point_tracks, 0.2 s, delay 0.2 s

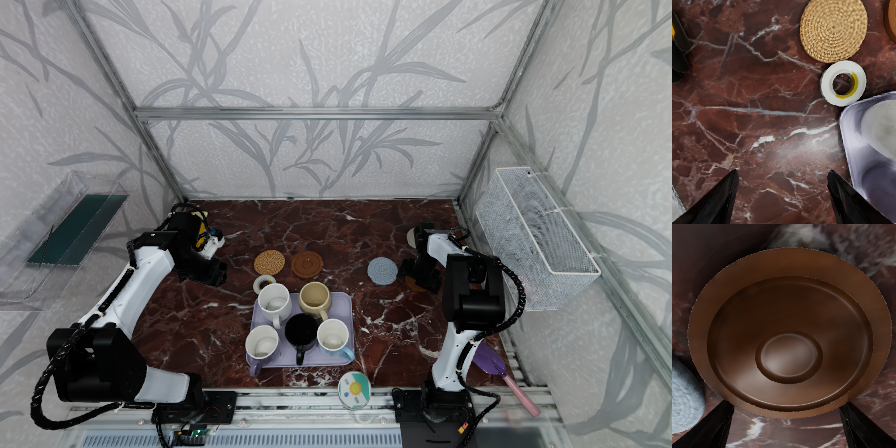R 260 204 955, -2 66 75, 87 38 -31, 84. L -351 149 828, 6 44 90, 97 19 -16, 71. Camera 883, 0 -64 -77
0: (424.5, 266.1, 0.864)
1: (400.6, 279.3, 0.971)
2: (431.1, 293.6, 0.938)
10: (190.6, 263.1, 0.720)
11: (226.5, 280.0, 0.821)
12: (197.6, 272.9, 0.835)

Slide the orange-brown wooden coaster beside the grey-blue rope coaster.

0: (429.8, 258.6, 0.883)
1: (405.3, 275.1, 0.983)
2: (436.8, 282.0, 0.967)
10: (190.6, 263.0, 0.720)
11: (226.3, 280.0, 0.821)
12: (197.8, 272.9, 0.835)
